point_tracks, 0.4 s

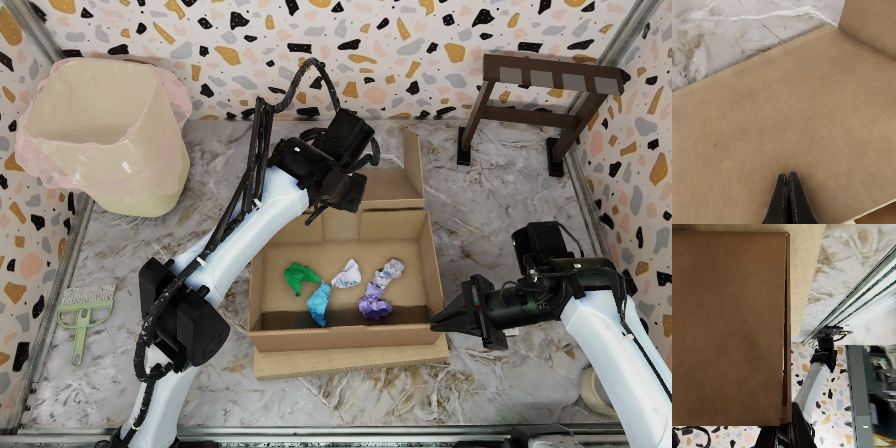R 162 156 687, -79 33 53, 4 88 -48, 8. L 10 -59 818, 17 5 98, 93 31 -18, 0. Camera 850, 0 -48 -87
0: (515.4, 306.1, 0.623)
1: (437.6, 314.8, 0.693)
2: (440.3, 332.2, 0.680)
10: (329.1, 183.1, 0.700)
11: (346.2, 194.0, 0.817)
12: (336.2, 190.9, 0.820)

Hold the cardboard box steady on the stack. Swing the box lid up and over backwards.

0: (515.4, 306.1, 0.623)
1: (438.0, 317.1, 0.691)
2: (439.9, 329.7, 0.682)
10: (322.3, 175.4, 0.676)
11: (335.7, 182.2, 0.795)
12: (325.0, 180.1, 0.797)
